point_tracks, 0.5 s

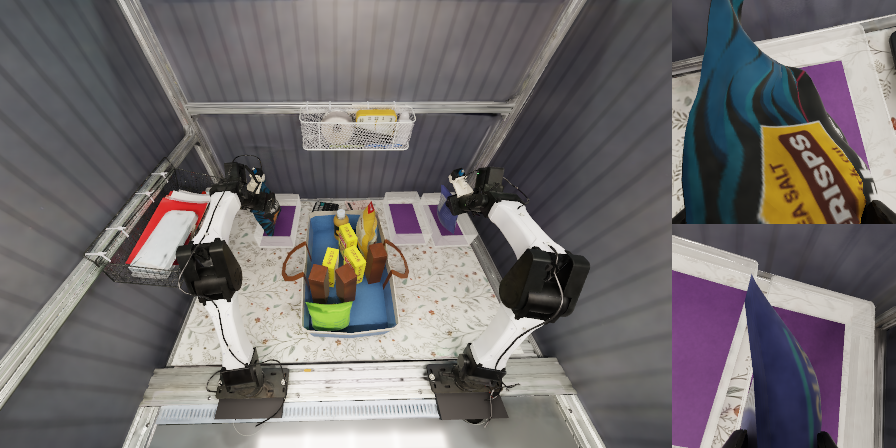R 439 -81 820, 1 -10 99, 96 -28 -3, 31. L -292 -84 861, 9 2 100, 98 16 -9, 78. Camera 797, -1 -63 -77
0: (472.7, 202.6, 0.701)
1: (446.4, 204.3, 0.821)
2: (459.6, 200.4, 0.819)
10: (246.7, 198.5, 0.741)
11: (273.6, 204.6, 0.857)
12: (249.9, 200.7, 0.865)

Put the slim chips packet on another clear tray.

0: (465.0, 207.5, 0.735)
1: (441.8, 210.4, 0.856)
2: (452.5, 207.4, 0.855)
10: (247.9, 202.7, 0.770)
11: (273.5, 209.2, 0.883)
12: (252.2, 205.8, 0.894)
